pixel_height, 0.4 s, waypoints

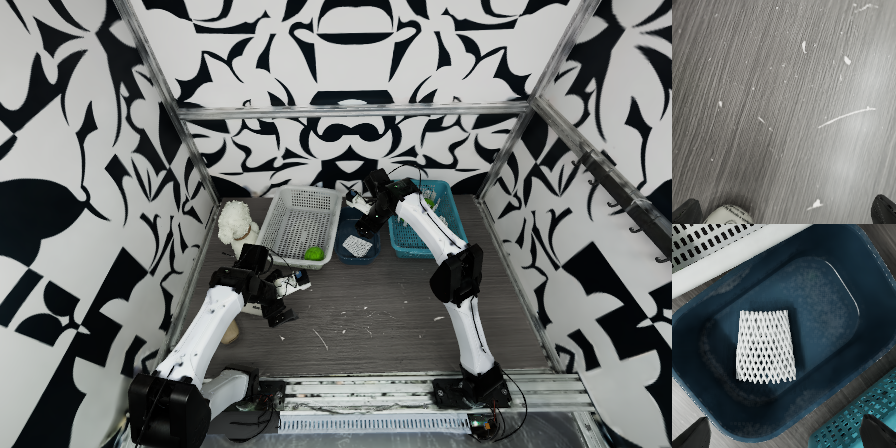R 106 742 599, -23 92 31, 61 -11 79, 88. L -134 763 334, 47 87 17, 34 0 -94, 91. Camera 907, 0 78 63, 100 0 0

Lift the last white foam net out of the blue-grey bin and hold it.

R363234117490500501501 L290302144500500500501
